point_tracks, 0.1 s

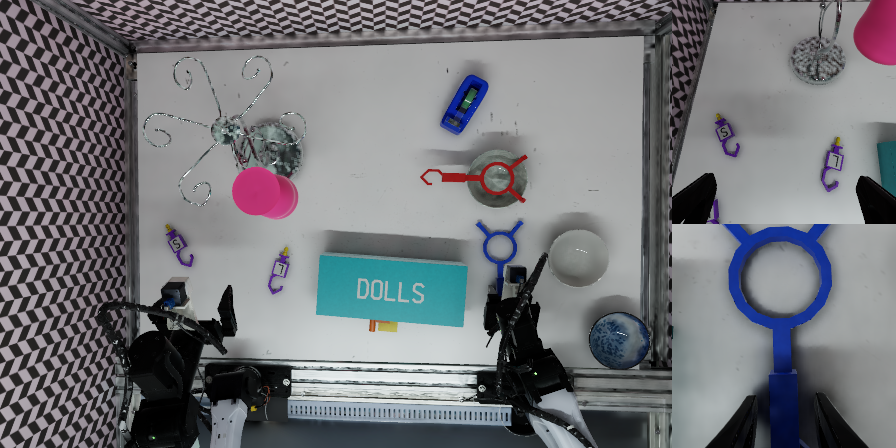R 354 142 1031, 8 -50 86, 100 -2 -10, 40. L -244 125 884, 6 -72 69, 100 -1 -10, 93. Camera 1071, -10 2 -99
0: (515.9, 329.7, 0.928)
1: (487.8, 290.8, 1.034)
2: (516.6, 290.7, 1.028)
10: (184.0, 351.6, 0.801)
11: (232.6, 292.6, 0.878)
12: (172.4, 292.2, 0.889)

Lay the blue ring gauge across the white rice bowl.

0: (515.6, 329.4, 0.929)
1: (497.0, 290.5, 1.033)
2: (506.7, 290.4, 1.031)
10: (183.9, 351.6, 0.801)
11: (232.7, 292.6, 0.878)
12: (172.5, 292.1, 0.889)
